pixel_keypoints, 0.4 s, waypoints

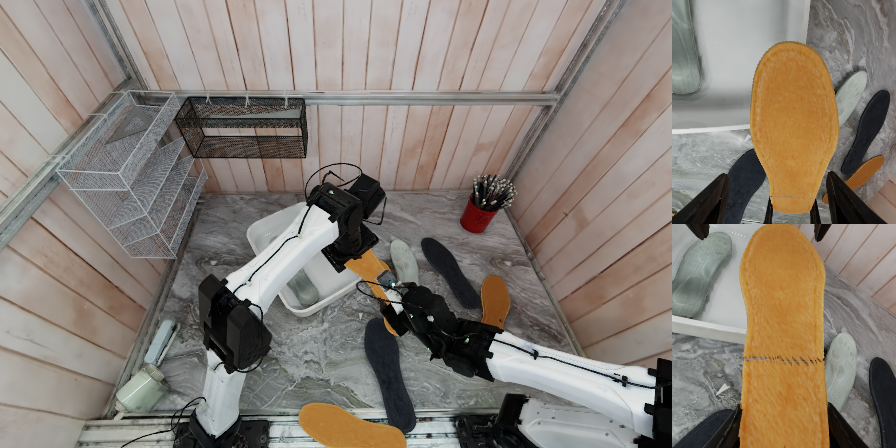R 133 170 720, -33 -24 91, 78 -62 12, 57. L 41 76 718, 16 43 89, 79 -60 15, 71. Camera 801, 0 -63 -77

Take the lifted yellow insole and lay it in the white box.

R584644500549612503560597497 L517519497539529496508567497
